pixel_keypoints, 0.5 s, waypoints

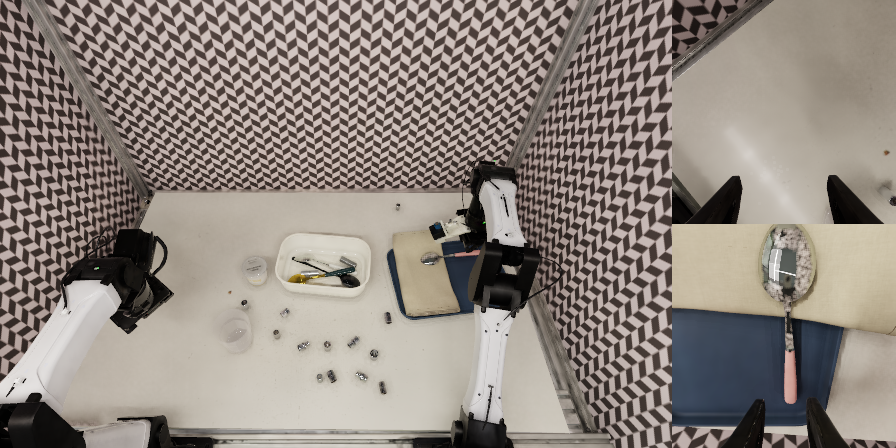R 351 53 995, 3 63 78, -14 -77 63, 28. L -413 183 795, -31 41 86, 60 -61 51, 58. Camera 877, -1 -64 -77

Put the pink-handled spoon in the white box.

R639488513631543510623519514 L300605500325605502292648498
